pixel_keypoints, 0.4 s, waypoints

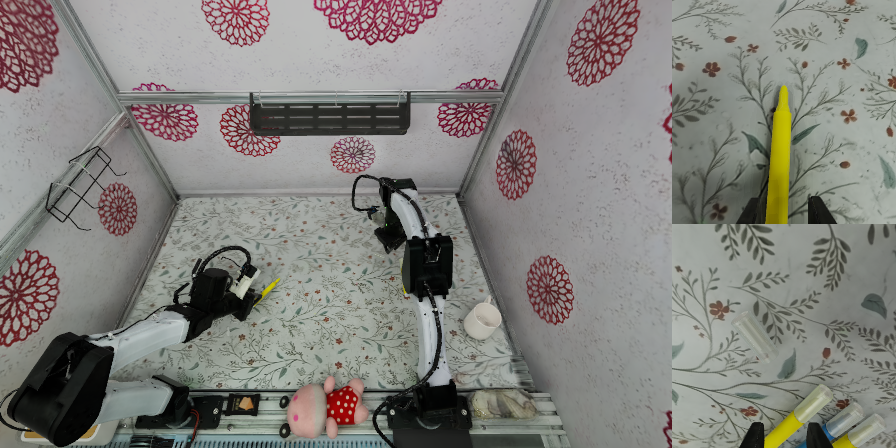R 179 78 981, 5 69 72, 85 -41 33, 24. L -241 211 900, 43 0 90, 81 44 -38, 26. Camera 875, -1 -64 -77

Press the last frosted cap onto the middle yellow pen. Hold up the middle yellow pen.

R546495512542537511546526516 L389620500426613498413599502
